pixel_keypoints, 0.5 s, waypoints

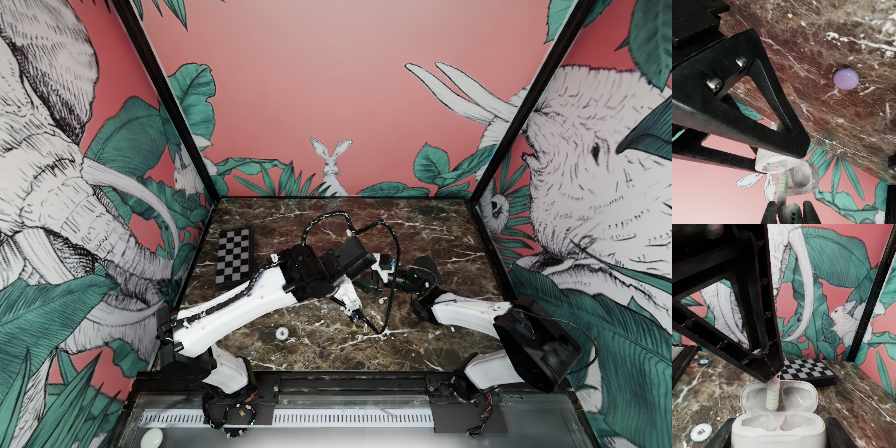R 38 121 726, -98 -20 3, 19 -85 49, 49. L 11 109 685, 17 1 99, -88 45 14, 13. Camera 887, 0 -63 -77

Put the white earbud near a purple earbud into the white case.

R558581500512583504516553496 L498582510501572507511565509
